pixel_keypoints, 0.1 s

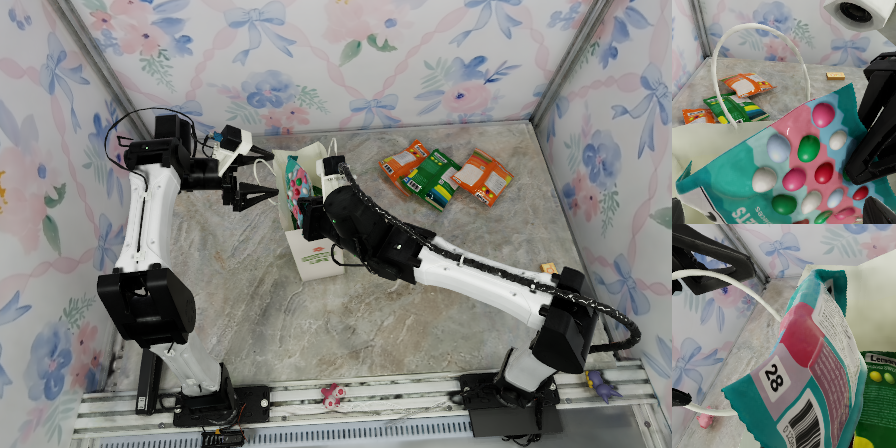R -60 -40 796, -62 -39 68, 77 -16 61, 11. L -128 -95 792, 96 -3 29, 18 85 -49, 83. Camera 970, -2 -49 -87

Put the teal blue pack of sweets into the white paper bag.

R508506501463473504474469499 L369426500437457502431397498
